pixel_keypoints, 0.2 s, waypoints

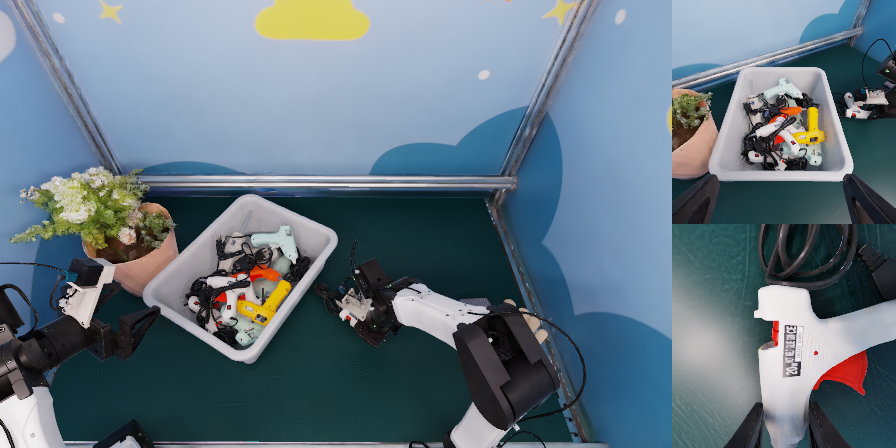R 81 249 924, -13 47 87, 61 -65 44, 32. L -334 127 641, 44 -31 84, 87 38 -32, 91. Camera 895, 1 -65 -76

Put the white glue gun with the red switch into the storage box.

R567603364548632390552621376 L223675497323638498274591499
